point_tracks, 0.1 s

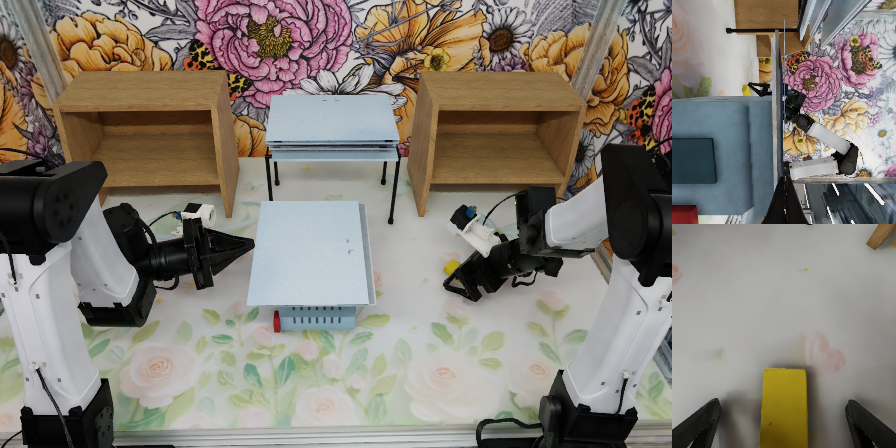R 241 90 885, -48 27 84, 69 -47 55, 89. L -145 34 753, 96 -18 23, 2 -74 -67, 0. Camera 664, 2 -75 -66
0: (513.8, 258.3, 0.784)
1: (447.2, 287.3, 0.855)
2: (478.5, 256.9, 0.915)
10: (168.5, 259.4, 0.726)
11: (245.2, 240.4, 0.746)
12: (246.6, 249.2, 0.759)

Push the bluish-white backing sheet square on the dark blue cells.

0: (513.7, 258.2, 0.784)
1: (447.1, 287.3, 0.855)
2: (478.5, 256.8, 0.915)
10: (172.4, 257.6, 0.727)
11: (248.6, 237.4, 0.749)
12: (249.9, 246.4, 0.762)
